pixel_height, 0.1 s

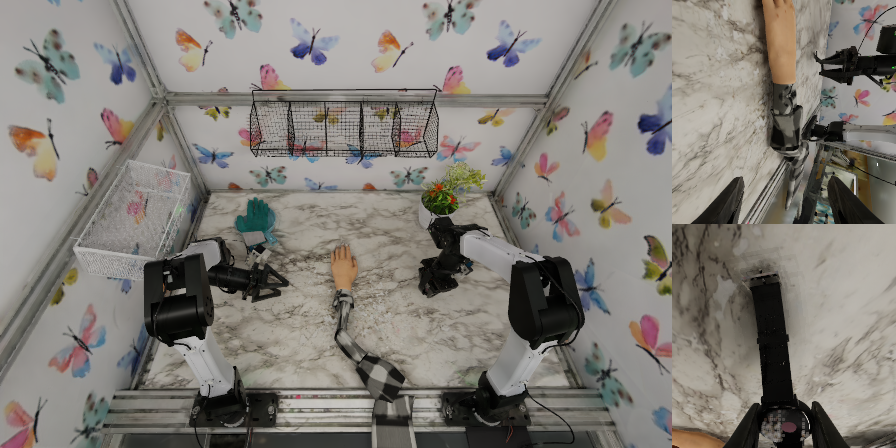R 278 824 422, -18 98 -7, 33 0 -94, 38. L -147 765 393, 91 42 0, 42 -91 1, 59. Camera 881, 1 78 63, 100 -1 0

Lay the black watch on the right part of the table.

R442286072501497498462 L279288116500500500501
